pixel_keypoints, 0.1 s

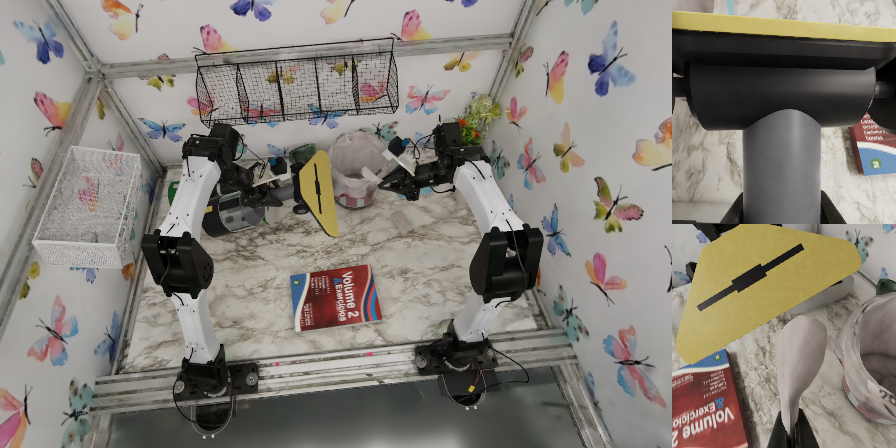R 120 -100 901, -85 15 50, 26 -72 65, 6. L -153 -71 922, 69 32 65, 7 86 -50, 36. Camera 970, -2 -55 -84

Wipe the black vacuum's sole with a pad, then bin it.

R594428498546446501548439496 L401431500441463510442454490
